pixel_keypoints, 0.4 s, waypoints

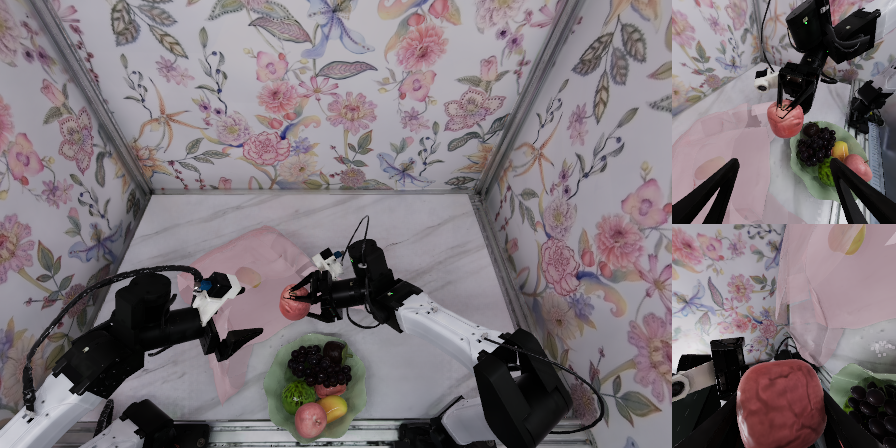R -85 164 745, -96 21 20, 29 63 72, 62. L -169 166 678, 79 -6 61, 48 67 -56, 93. Camera 884, 1 -64 -77

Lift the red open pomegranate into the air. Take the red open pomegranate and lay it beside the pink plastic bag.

R515602501452604499466630495 L403635598469653590446585587
